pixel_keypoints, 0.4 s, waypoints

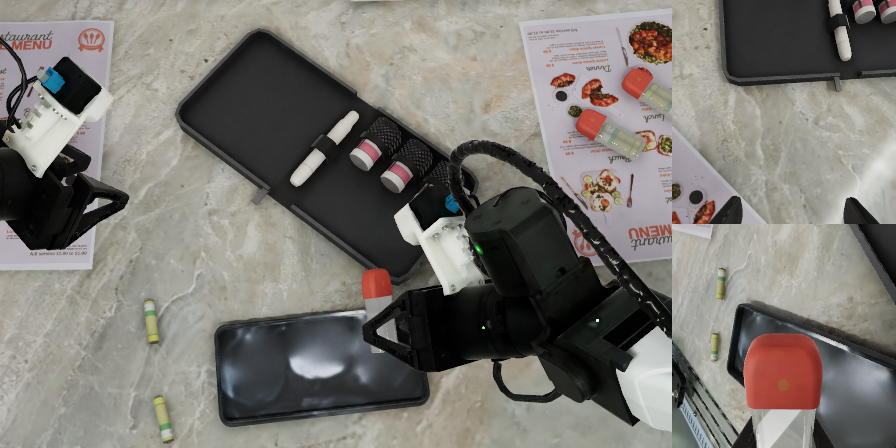R 45 95 783, -72 15 68, 68 -5 73, 25. L -220 -38 800, 54 -6 84, 68 62 -39, 56. Camera 850, 0 -36 -93

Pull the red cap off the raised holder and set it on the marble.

R648566484498571418503551400 L221496471382518356366423399
